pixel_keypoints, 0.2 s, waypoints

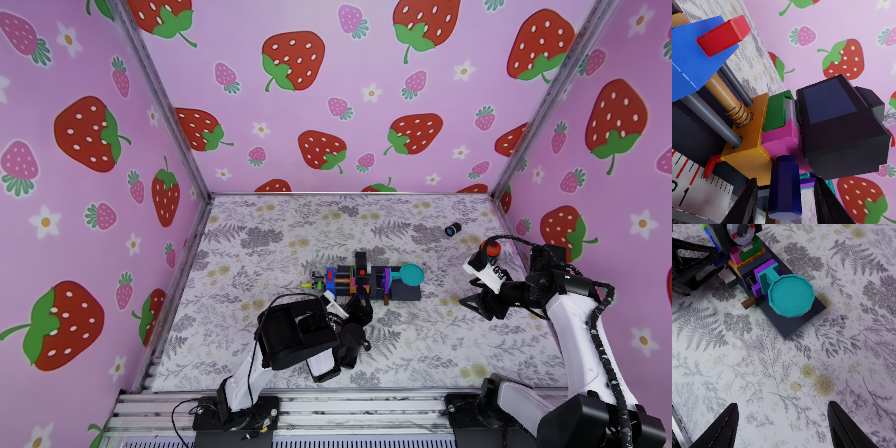R 336 172 767, -52 16 84, 63 -60 50, 63. L 68 203 879, 24 -68 69, 39 -58 -71, 40. Camera 883, 0 -64 -77

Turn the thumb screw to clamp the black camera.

R682605500626620500639585500 L515663500529599500520612500
